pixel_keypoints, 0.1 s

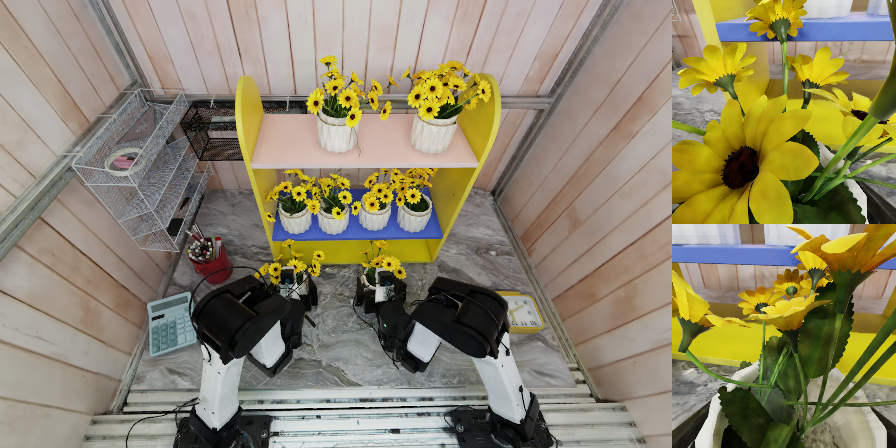R 114 159 838, -15 -65 74, 99 -13 9, 94. L -125 160 833, -8 -62 78, 100 -6 6, 93. Camera 802, 0 -64 -77

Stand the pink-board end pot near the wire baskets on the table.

R551635500518585498559576500 L455636501477580502435585500
